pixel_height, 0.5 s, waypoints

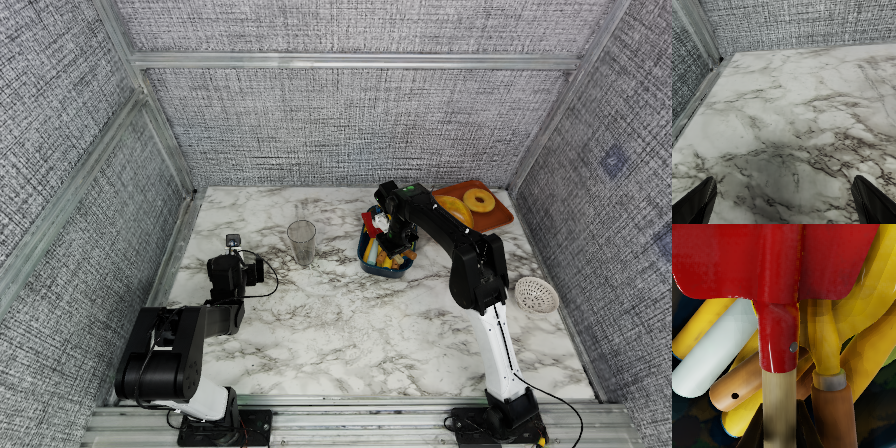R 172 820 555, 0 100 3, 88 -1 47, 17. L -264 788 516, -15 42 90, 99 11 12, 91. Camera 883, 1 78 63, 100 -1 0

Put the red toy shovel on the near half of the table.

R394244135505500502483 L239259095
